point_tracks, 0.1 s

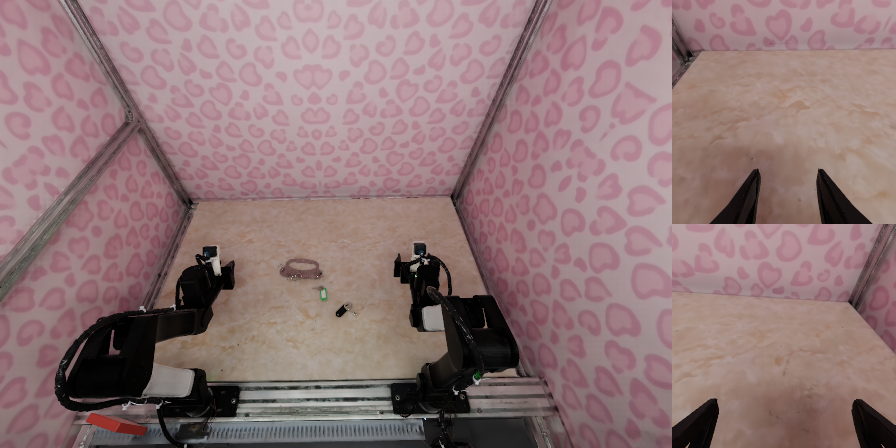R 257 109 929, 9 -57 82, 99 -2 -12, 91. L -364 133 928, 2 -46 89, 100 -1 -2, 42. Camera 885, -1 -64 -77
0: (419.5, 284.2, 0.831)
1: (396.7, 257.2, 0.935)
2: (431.3, 257.0, 0.922)
10: (210.5, 288.4, 0.822)
11: (235.0, 264.3, 0.927)
12: (216.2, 264.3, 0.929)

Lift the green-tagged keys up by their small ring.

10: (217.0, 285.6, 0.814)
11: (243.6, 266.0, 0.920)
12: (232.2, 263.1, 0.925)
